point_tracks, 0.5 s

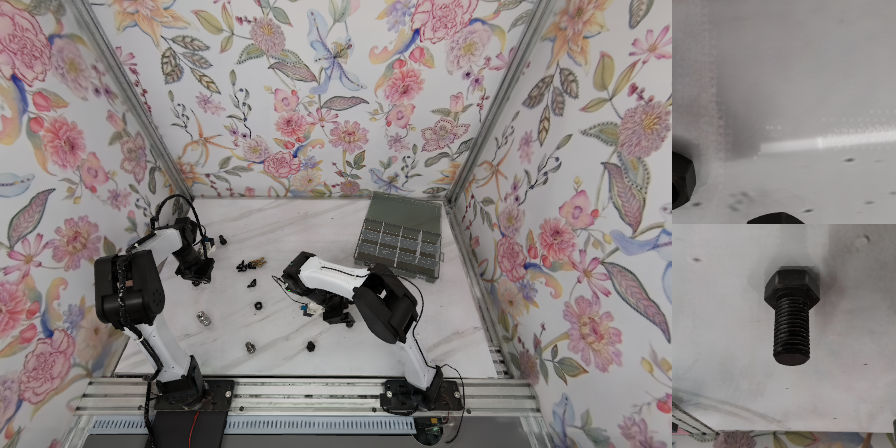R 44 257 834, 60 53 60, 3 -76 65, 56. L -439 186 949, 1 64 76, 100 6 -7, 25. Camera 899, 0 -64 -77
0: (325.6, 296.0, 0.762)
1: (351.0, 324.3, 0.809)
2: (350.8, 299.5, 0.858)
10: (190.3, 260.1, 0.858)
11: (211.2, 280.2, 0.948)
12: (198.3, 279.2, 0.951)

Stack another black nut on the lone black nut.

0: (325.9, 296.1, 0.761)
1: (351.8, 324.6, 0.806)
2: (351.6, 299.7, 0.856)
10: (177.9, 258.8, 0.874)
11: (197.8, 278.6, 0.965)
12: (188.3, 277.5, 0.967)
